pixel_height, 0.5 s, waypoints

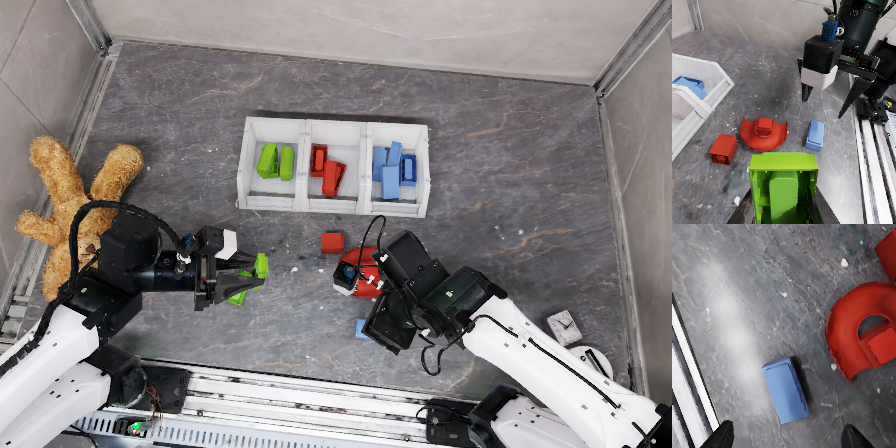R 82 776 169, -34 94 10, 45 7 89, 66. L -116 709 221, 95 29 10, 14 -12 -98, 30. Camera 878, 1 92 39, 100 -2 0

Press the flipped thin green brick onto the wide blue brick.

R351291181467551595522 L274270223565529467488
